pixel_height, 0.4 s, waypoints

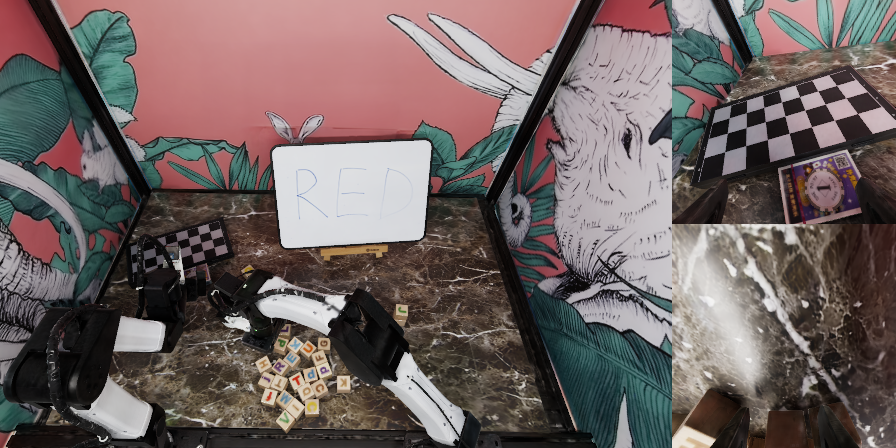R -150 864 348, -3 100 1, 31 0 95, 46. L -396 808 504, -30 40 87, 95 23 22, 93. Camera 893, 1 77 64, 100 -2 0

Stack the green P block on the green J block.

R277342031498500497501
